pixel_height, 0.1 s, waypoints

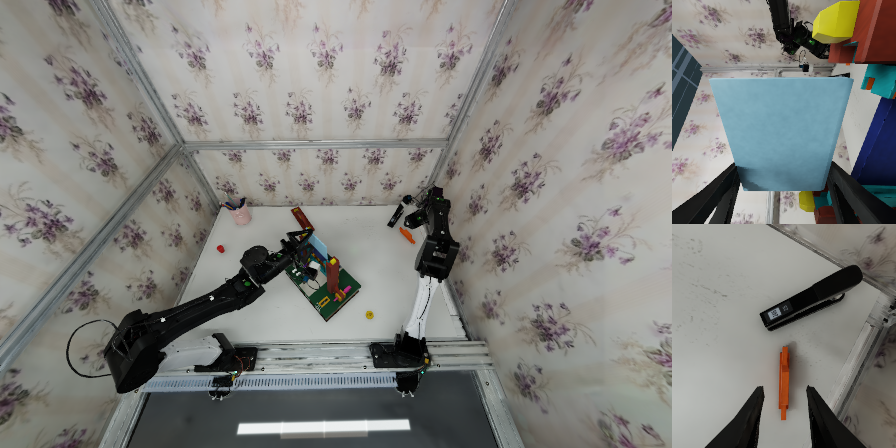R 354 782 673, -20 88 43, 86 -5 50, 37. L -85 577 421, 74 -2 67, 0 100 2, 75. Camera 883, 0 76 65, 100 0 0

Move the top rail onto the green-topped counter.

R409226080496503502499 L311240307500500500459
